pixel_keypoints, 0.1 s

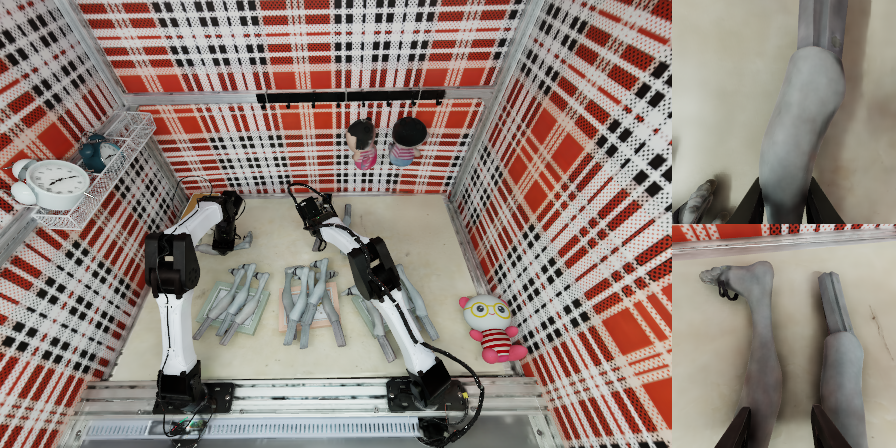R -27 4 1081, 16 -4 99, 98 10 -16, 44. L -400 91 1009, -32 59 74, -12 -80 58, 26. Camera 876, -2 -64 -77

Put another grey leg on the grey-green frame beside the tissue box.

R486507530486501525499503529 L389510499386534491386544502
